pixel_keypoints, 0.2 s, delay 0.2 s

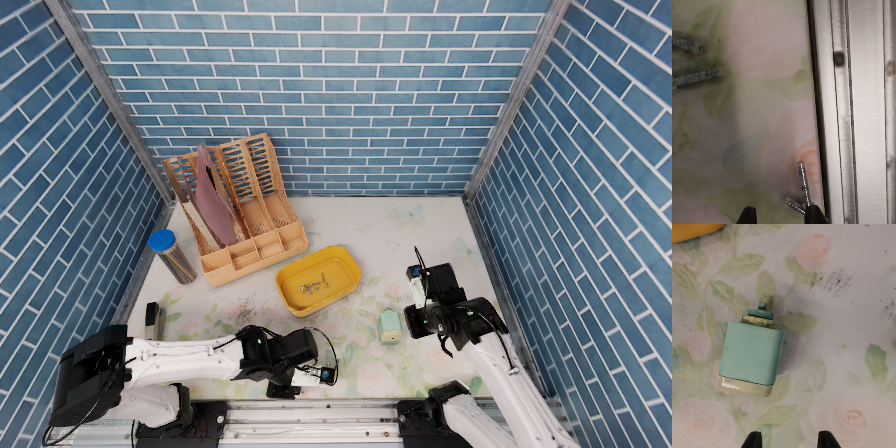R 193 223 764, -12 27 96, 96 -21 18, 30. L -94 390 782, 26 62 74, -10 78 -62, 22. Camera 901, 1 -63 -77

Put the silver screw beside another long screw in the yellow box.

R601639500572642501588635499 L442723509457761504461729510
